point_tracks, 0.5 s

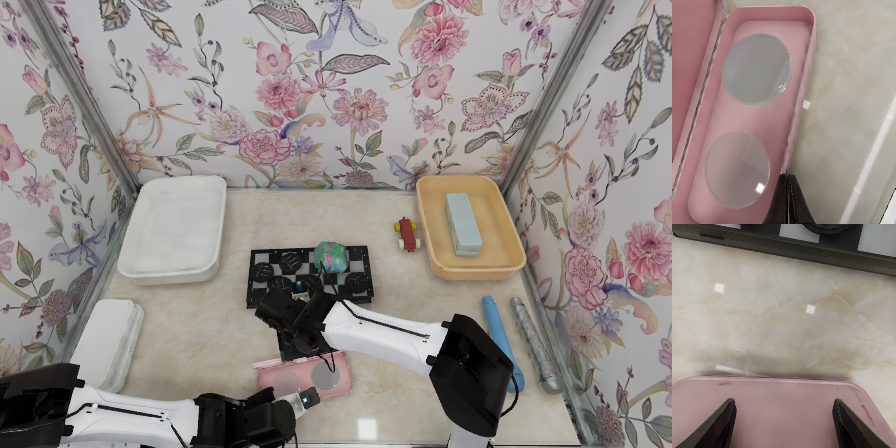R -61 252 840, -10 36 93, 97 -16 16, 71. L -97 384 817, 40 17 90, 43 83 -35, 2. Camera 898, 1 -64 -77
0: (309.3, 336.6, 0.729)
1: (286.2, 346.8, 0.833)
2: (328.4, 337.6, 0.848)
10: (255.2, 425.3, 0.710)
11: (291.1, 414.1, 0.814)
12: (287.0, 403.3, 0.821)

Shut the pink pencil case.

0: (312.1, 356.4, 0.714)
1: (286.4, 344.4, 0.826)
2: (329.0, 335.8, 0.839)
10: (194.8, 419.4, 0.665)
11: (244.6, 414.5, 0.765)
12: (227.1, 387.9, 0.787)
